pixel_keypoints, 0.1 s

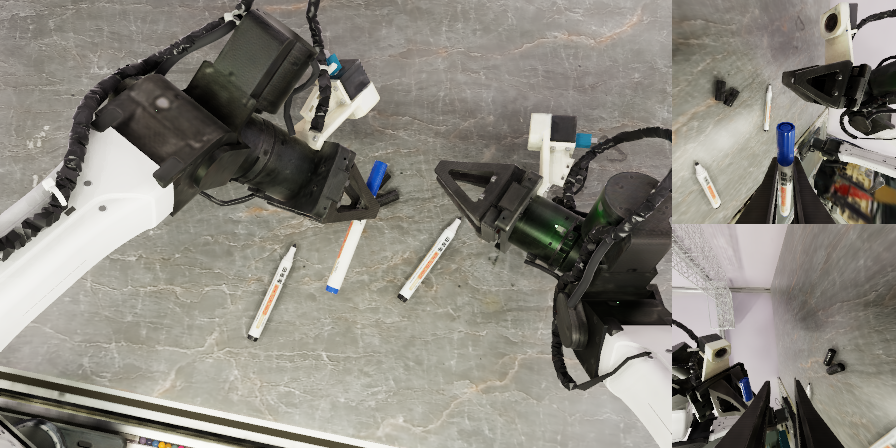R 121 -51 644, -78 -51 35, 25 26 93, 24. L 24 -19 597, 70 32 63, 60 20 -77, 13. Camera 748, 1 -13 -99

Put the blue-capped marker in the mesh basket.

R701515494595429517602448508 L378385441491430469479423452
